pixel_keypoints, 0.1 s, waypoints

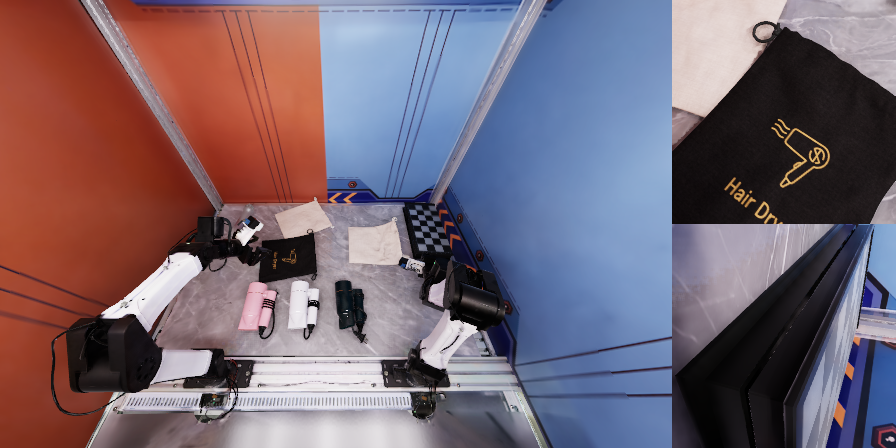R 381 133 866, 19 -47 86, 5 -87 -49, 6. L -275 79 746, 54 1 84, 71 52 -47, 84. Camera 793, -1 -65 -76

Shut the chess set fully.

R595575500588548497588545504 L394535500435545496417518503
